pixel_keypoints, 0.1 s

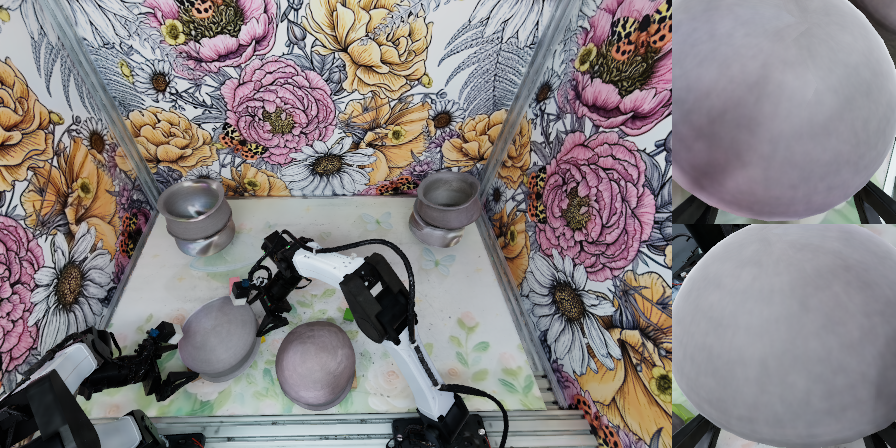R -205 234 839, -64 75 16, -51 -58 63, 93. L -347 313 777, 70 10 71, 57 53 -63, 93. Camera 862, 0 -66 -75

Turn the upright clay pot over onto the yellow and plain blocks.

R440598486419679475400628472 L295719503361728502348675497
